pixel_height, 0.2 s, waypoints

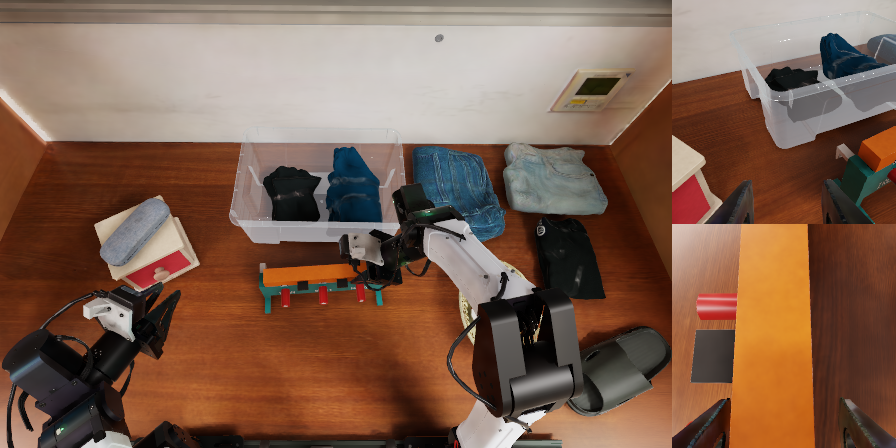R 48 719 277, -64 77 -5, -8 0 100, 47. L -280 601 189, 39 26 88, 91 -1 -41, 32. Camera 820, 1 88 47, 100 -1 0

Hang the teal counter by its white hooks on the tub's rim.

R356275088498500500501 L166293219500500500499
